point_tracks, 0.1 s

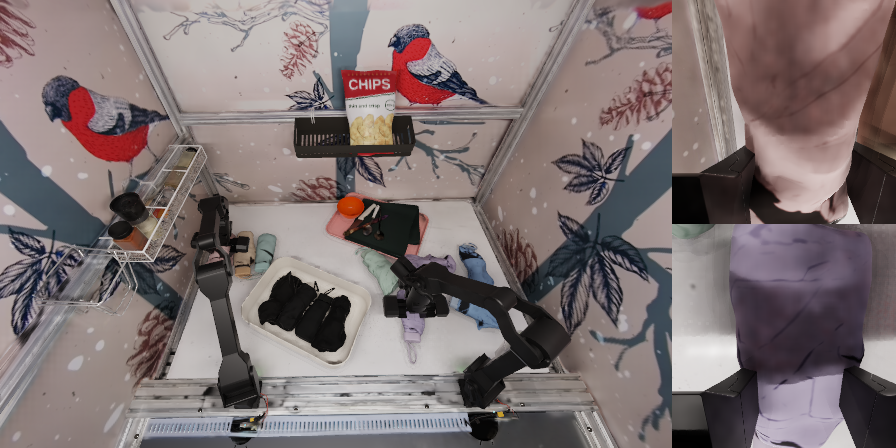R 235 291 863, 1 65 76, 100 -1 0, 38. L -421 117 1008, -23 72 65, 97 11 22, 38. Camera 875, -1 -65 -76
0: (418.8, 298.9, 0.772)
1: (401.2, 315.9, 0.863)
2: (419.5, 315.7, 0.863)
10: (220.8, 232.8, 0.930)
11: (230.6, 256.3, 1.014)
12: (213.9, 255.0, 1.001)

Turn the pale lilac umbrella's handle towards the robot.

0: (418.7, 298.9, 0.772)
1: (405.5, 315.8, 0.863)
2: (415.1, 315.7, 0.863)
10: (221.1, 232.3, 0.934)
11: (227.1, 256.0, 1.013)
12: (218.5, 255.3, 1.007)
